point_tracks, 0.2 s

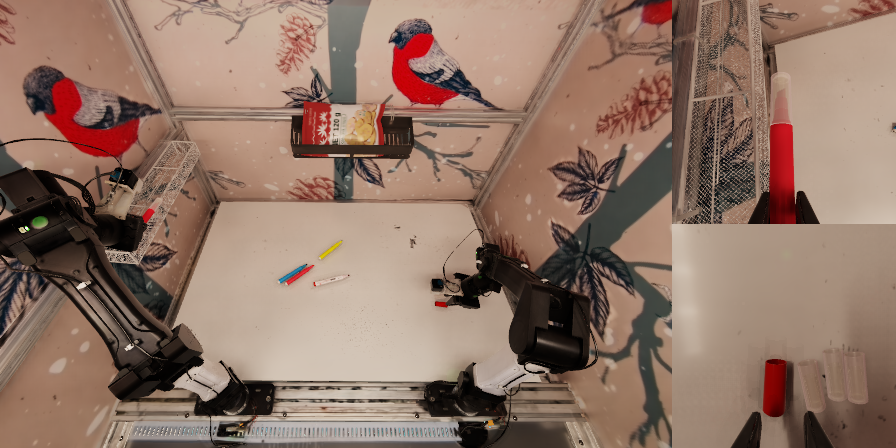R 365 243 879, -31 53 79, 7 -81 58, 27. L -429 6 587, -11 -6 99, 96 24 12, 14. Camera 874, 1 -64 -77
0: (475.5, 286.0, 0.784)
1: (450.1, 306.1, 0.865)
2: (447.6, 292.1, 0.892)
10: (94.2, 231.2, 0.468)
11: (145.6, 228.4, 0.589)
12: (128.9, 224.7, 0.585)

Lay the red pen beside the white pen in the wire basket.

0: (475.4, 286.3, 0.784)
1: (449.7, 306.7, 0.864)
2: (447.2, 292.5, 0.891)
10: (82.0, 229.1, 0.470)
11: (127.2, 227.8, 0.589)
12: (117.0, 225.5, 0.585)
